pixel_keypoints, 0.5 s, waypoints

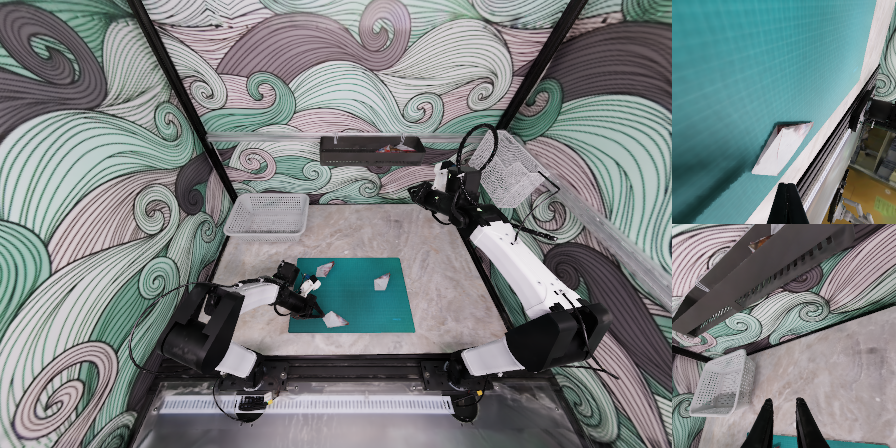R 252 -107 685, -32 -38 87, 82 35 46, 16. L -52 318 726, 76 54 36, 62 -41 -67, 0. Camera 800, 0 -65 -76

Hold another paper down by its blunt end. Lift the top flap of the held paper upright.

R588532418557522451563526440 L457615500487635500484636500
